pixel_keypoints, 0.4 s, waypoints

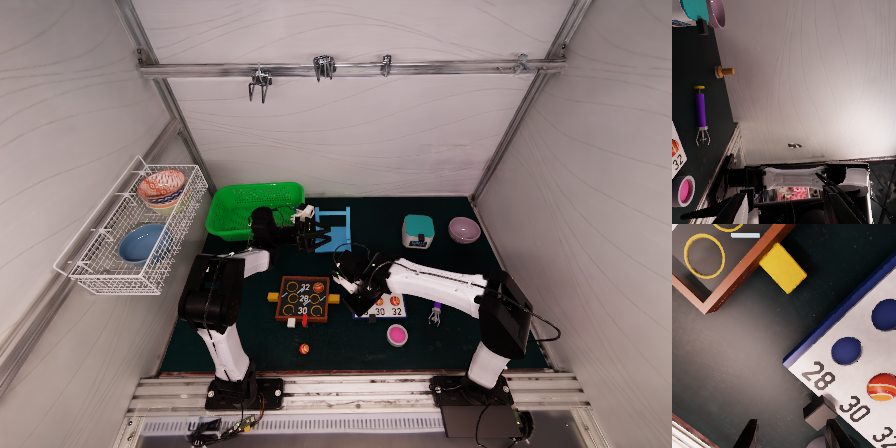R 65 241 804, -14 55 82, 71 -52 47, 39. L -28 30 801, 100 -3 0, -2 -60 -80, 43. Camera 874, -1 -65 -76

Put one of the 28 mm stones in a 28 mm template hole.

R508611480497642482509625477 L450513515490501512490523517
